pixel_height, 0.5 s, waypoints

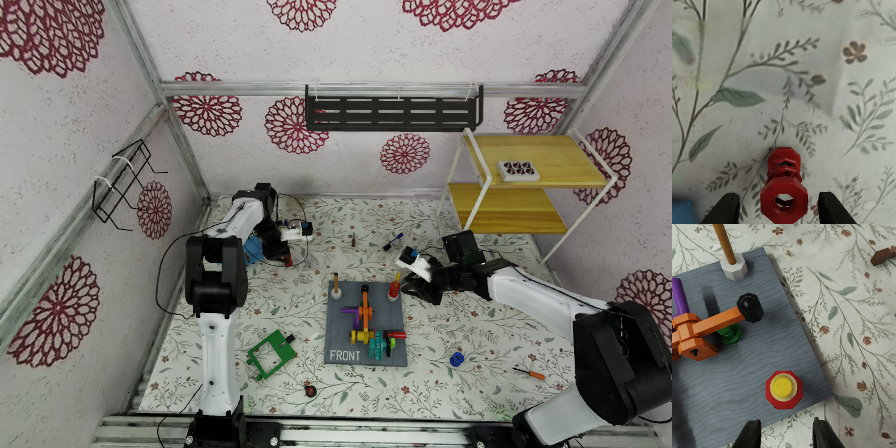R 181 726 406, -63 73 28, 42 1 91, 33. L -162 776 543, 25 97 6, 20 1 -98, 43. Camera 833, -1 76 65, 100 1 0

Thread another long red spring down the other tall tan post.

R408285107500500500499 L286255050499500500499
